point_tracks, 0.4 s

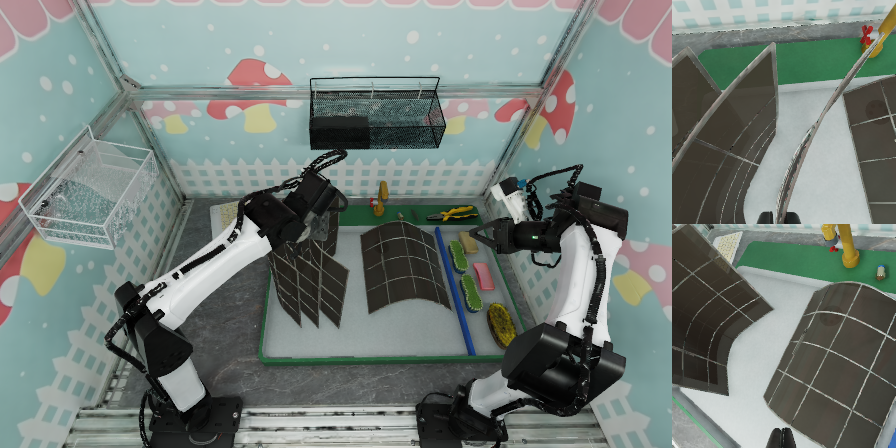R 308 20 702, -64 -3 77, 77 -8 63, 0. L -61 -7 759, 6 -6 100, 99 11 -6, 4. Camera 878, 2 -64 -77
0: (537.3, 236.1, 0.610)
1: (473.8, 233.5, 0.696)
2: (478.2, 232.6, 0.709)
10: (301.6, 224.2, 0.639)
11: (315.2, 221.6, 0.758)
12: (305.1, 220.6, 0.759)

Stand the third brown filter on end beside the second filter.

0: (537.3, 236.2, 0.610)
1: (473.7, 233.6, 0.696)
2: (478.2, 232.7, 0.709)
10: (294.4, 224.6, 0.630)
11: (309.3, 220.6, 0.749)
12: (300.9, 219.7, 0.750)
